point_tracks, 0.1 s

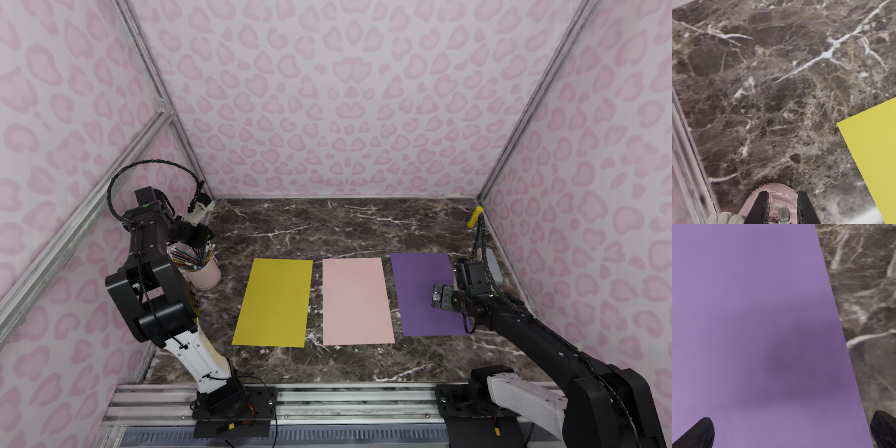R 349 223 842, 9 17 98, 98 15 -11, 88. L -392 33 854, 25 13 96, 90 33 -28, 16. Camera 847, 1 -65 -76
0: (466.5, 302.0, 0.724)
1: (433.3, 294.9, 0.848)
2: (470.3, 301.2, 0.835)
10: (177.0, 230.4, 0.739)
11: (212.7, 236.8, 0.849)
12: (203.4, 232.8, 0.859)

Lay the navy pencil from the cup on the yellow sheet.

0: (466.5, 302.0, 0.724)
1: (433.3, 294.9, 0.847)
2: (470.3, 301.2, 0.835)
10: (176.9, 230.4, 0.739)
11: (212.2, 236.7, 0.850)
12: (203.8, 233.0, 0.859)
